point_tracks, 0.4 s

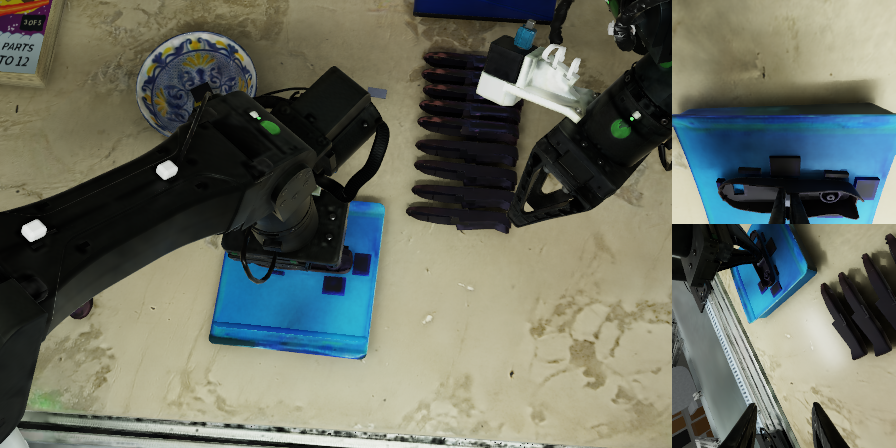R 164 -18 758, -53 55 64, 53 -37 76, 39. L -35 25 853, 10 32 94, 98 12 -14, 0. Camera 860, -4 -31 -95
0: (639.4, 111.2, 0.682)
1: (519.1, 214.9, 0.736)
2: (544.7, 190.3, 0.781)
10: (279.0, 207.9, 0.739)
11: (309.6, 251.9, 0.851)
12: (288.9, 249.2, 0.854)

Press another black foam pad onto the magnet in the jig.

0: (639.4, 111.4, 0.682)
1: (519.3, 214.9, 0.736)
2: (544.4, 190.7, 0.780)
10: (245.7, 187.0, 0.705)
11: (303.2, 234.3, 0.815)
12: (244.8, 223.6, 0.824)
